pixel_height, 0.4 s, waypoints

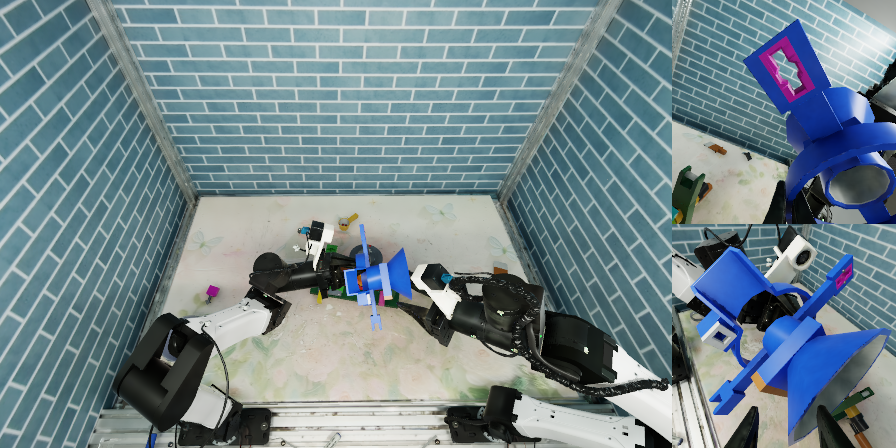R 137 552 285, -73 41 54, 54 -14 83, 40. L 58 586 371, 98 -19 6, -3 -44 -90, 6. Camera 903, 1 77 64, 100 -1 0

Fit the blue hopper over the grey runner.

R408295353501501502499 L362266316500500500494
